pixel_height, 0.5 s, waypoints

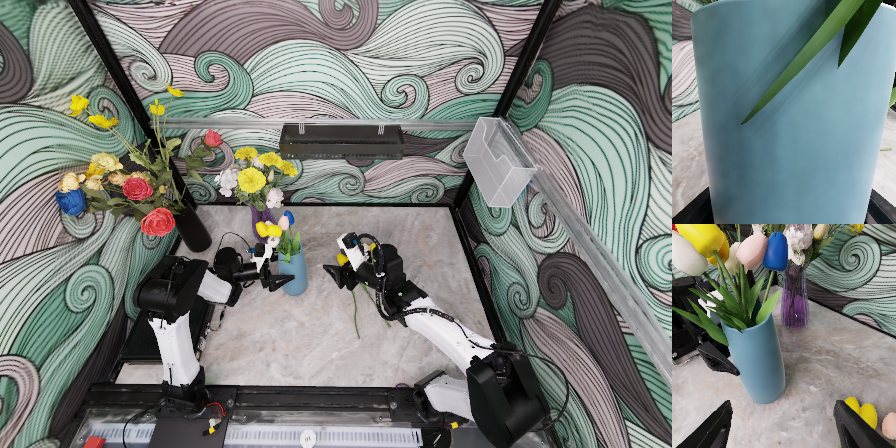R -1 664 445, -74 30 60, 64 8 76, 71. L -147 758 487, 98 2 20, 20 -2 -98, 87. Camera 886, 0 75 66, 100 0 0

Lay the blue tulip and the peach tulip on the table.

R327257267521493516501 L290265127500500500484
